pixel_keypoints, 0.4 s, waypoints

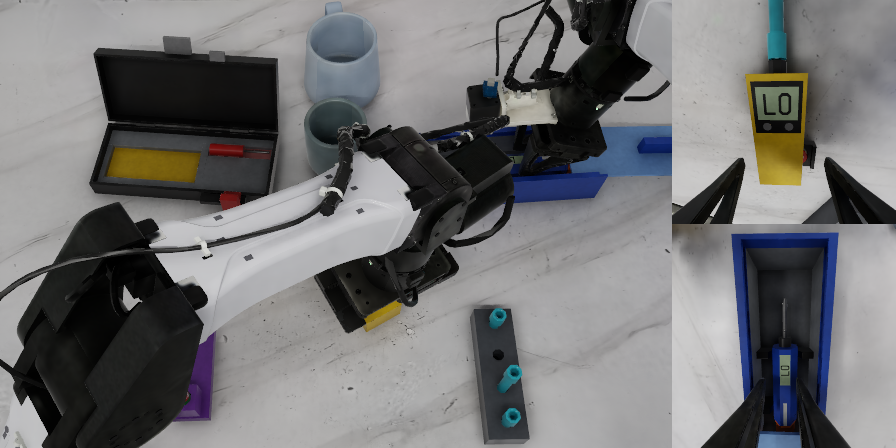R 223 -81 782, -30 48 82, -6 -87 49, 30. L 46 73 720, -8 40 91, 87 -43 26, 82. Camera 703, -1 -47 -88

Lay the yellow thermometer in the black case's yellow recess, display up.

R748302512690421514683374510 L560549521583571518501638520
